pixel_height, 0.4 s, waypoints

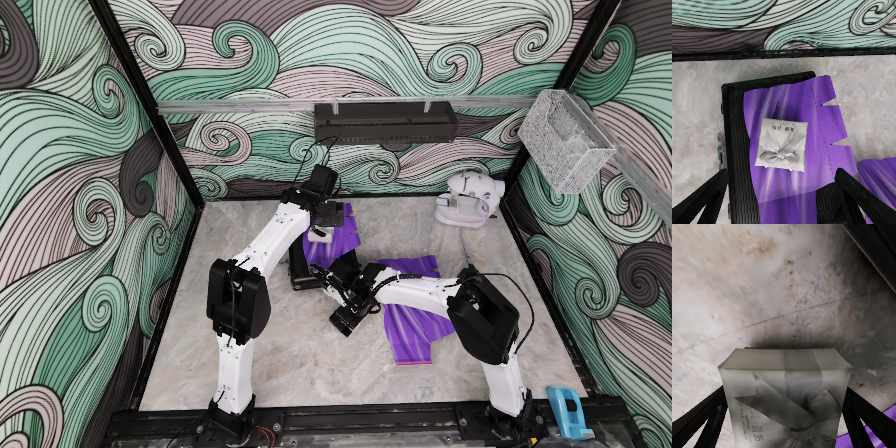R 35 860 378, -13 98 12, 66 0 75, 93. L -54 697 608, 2 81 58, 100 -1 -2, 92. Camera 884, -1 77 64, 100 1 0

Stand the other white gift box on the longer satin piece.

R351316024500500500501 L320218181498500500501
